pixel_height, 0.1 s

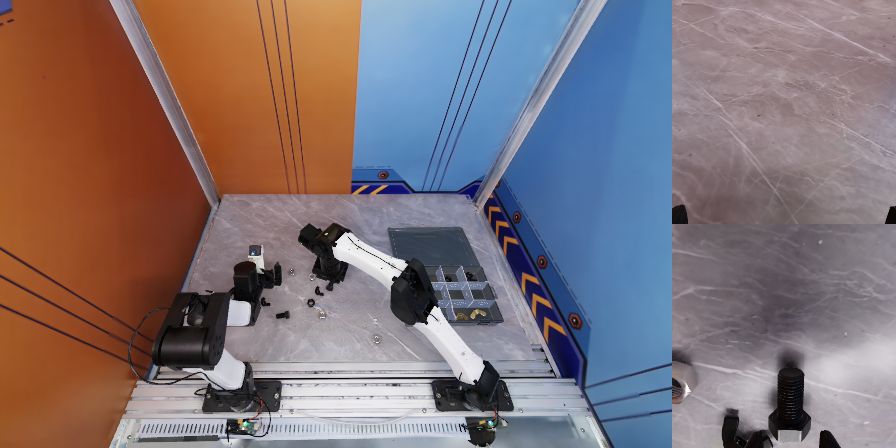R -18 823 456, 0 100 9, 96 3 -29, 30. L -250 805 500, -2 44 90, 100 5 0, 95. Camera 875, 0 76 65, 100 0 0

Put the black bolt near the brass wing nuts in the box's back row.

R331280040500500500501 L263265070
